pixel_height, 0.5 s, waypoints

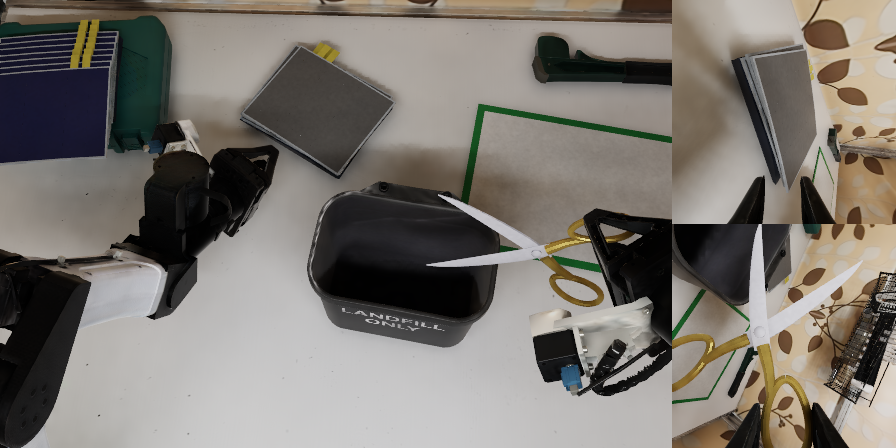R 202 606 241, -37 51 78, -37 -85 38, 35. L -122 846 444, 47 45 76, 43 -87 25, 26. Camera 908, -4 92 39, 100 4 0

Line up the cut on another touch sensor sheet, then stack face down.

R604238302500500500465 L176181112562531610503
